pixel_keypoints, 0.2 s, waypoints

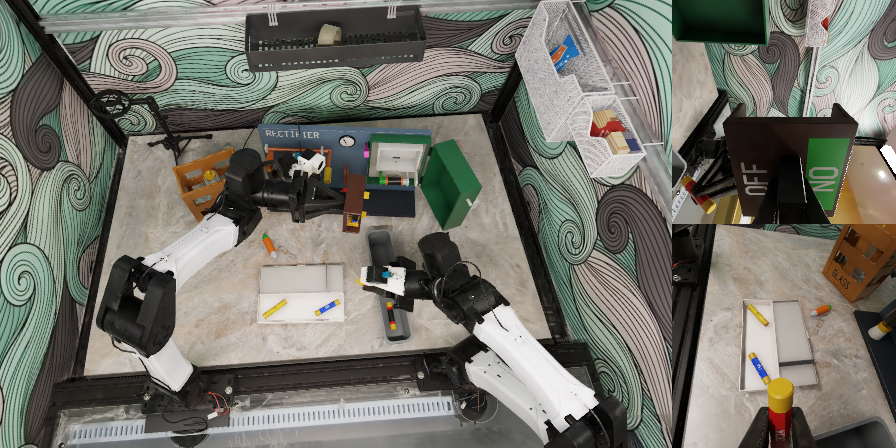R 70 125 855, -81 7 58, 12 -95 28, 12. L 3 -43 806, 99 13 -6, 1 -49 -87, 13. Camera 992, -1 -46 -89

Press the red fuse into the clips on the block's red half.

R603556512543558481544545478 L442456499502463507501471493
